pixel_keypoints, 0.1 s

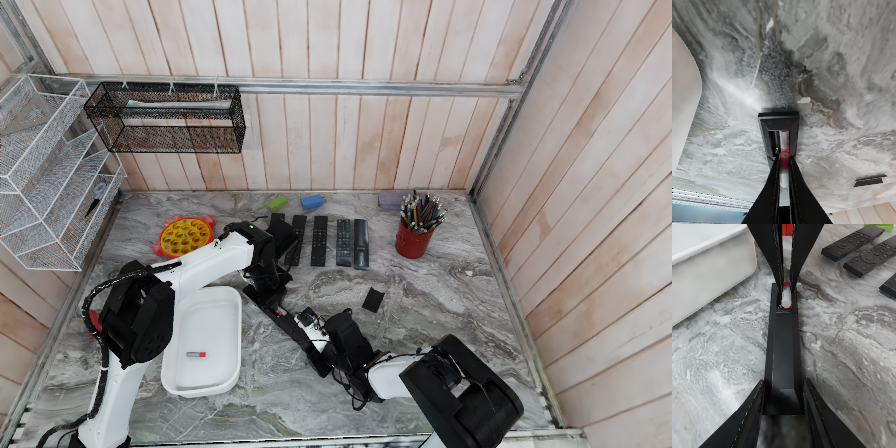R -60 277 884, -59 1 80, 66 -56 49, 40. L -148 197 917, 11 70 71, 68 -57 46, 9. Camera 879, 3 -64 -77

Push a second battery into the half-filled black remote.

R505695500468685504481664497 L426576496442615494436624499
